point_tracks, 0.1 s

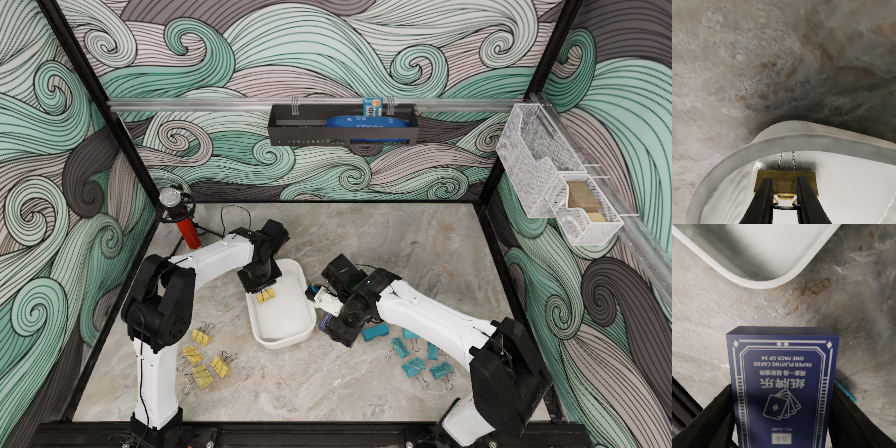R 13 241 820, -25 52 82, 52 -64 56, 58. L -210 174 980, -13 51 85, 84 -40 37, 19. Camera 893, 0 -66 -75
0: (356.6, 310.1, 0.722)
1: (333.0, 339.7, 0.798)
2: (349.6, 313.1, 0.842)
10: (259.1, 268.3, 0.878)
11: (267.8, 282.3, 0.987)
12: (255.2, 288.7, 0.973)

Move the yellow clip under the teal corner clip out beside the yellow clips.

0: (356.6, 310.0, 0.722)
1: (337.5, 332.4, 0.810)
2: (345.4, 319.8, 0.831)
10: (257.6, 264.5, 0.865)
11: (263.5, 280.5, 0.970)
12: (256.9, 283.9, 0.963)
